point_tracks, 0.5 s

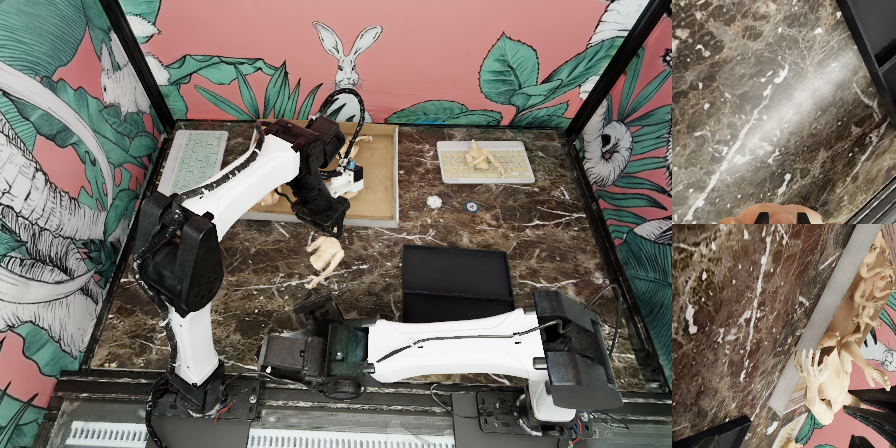R -26 149 711, -13 -29 95, -38 -87 -31, 58. L -3 16 797, 33 61 72, 71 33 -62, 13. Camera 831, -1 -54 -84
0: (328.5, 346.8, 0.597)
1: (329.5, 325.1, 0.723)
2: (312.5, 289.8, 0.699)
10: (311.6, 191.6, 0.711)
11: (340.4, 234.9, 0.787)
12: (328.4, 229.1, 0.808)

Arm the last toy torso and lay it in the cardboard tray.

0: (333.3, 347.3, 0.592)
1: (335.3, 329.0, 0.718)
2: (317.2, 292.7, 0.698)
10: (299.0, 160.3, 0.726)
11: (324.3, 196.3, 0.822)
12: (315.7, 194.9, 0.830)
